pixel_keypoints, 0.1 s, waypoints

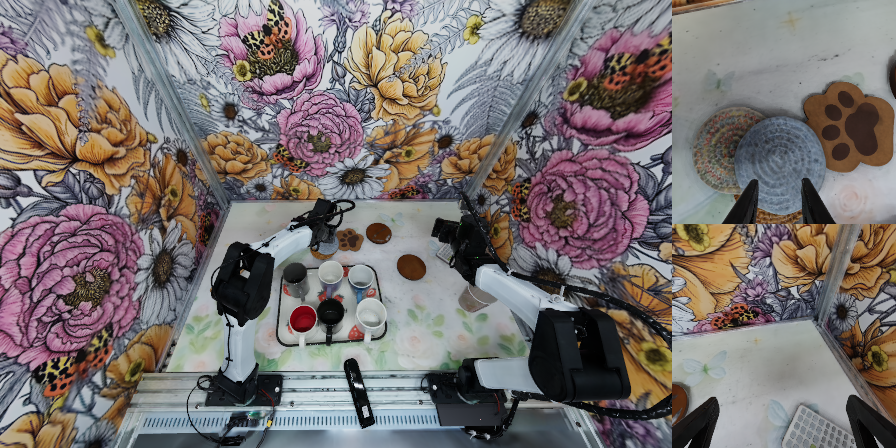R 397 -4 778, 27 -46 85, 96 17 -21, 93. L -42 35 886, 12 8 99, 98 17 -13, 30. Camera 794, 0 -65 -76

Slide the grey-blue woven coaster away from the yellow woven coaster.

R624526500 L485514510495518509486516508
